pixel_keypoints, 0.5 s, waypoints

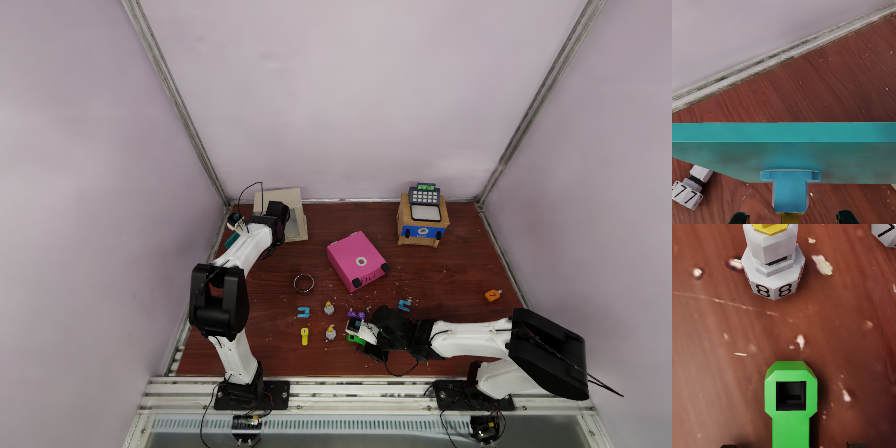R 79 357 816, -59 35 73, 32 -73 60, 47. L -298 72 892, -67 20 71, 44 -66 60, 40. Camera 873, -2 -64 -77

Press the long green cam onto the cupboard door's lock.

R554673501525680518527669485 L429524500418521503405544497
